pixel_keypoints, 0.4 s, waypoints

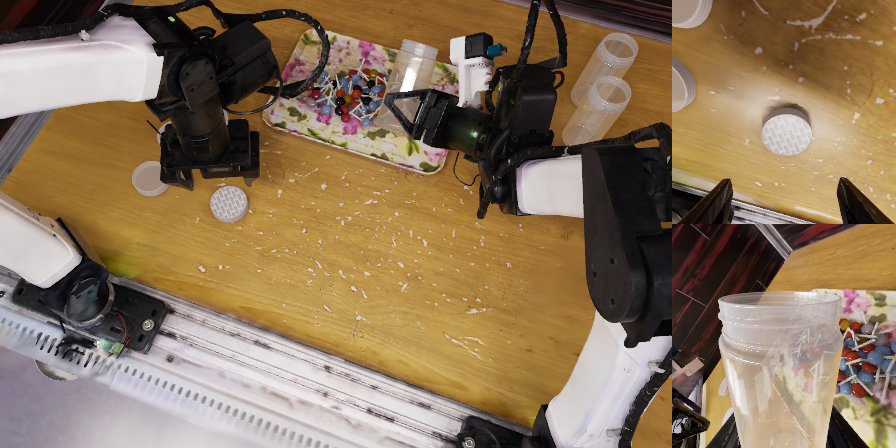R 95 -166 769, -72 -45 53, 61 -5 79, 55. L -157 -59 752, -1 44 90, 100 -7 5, 71. Camera 735, 0 -42 -91

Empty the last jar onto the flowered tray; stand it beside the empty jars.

R693395498612335513625329467 L365352492420426493349434495
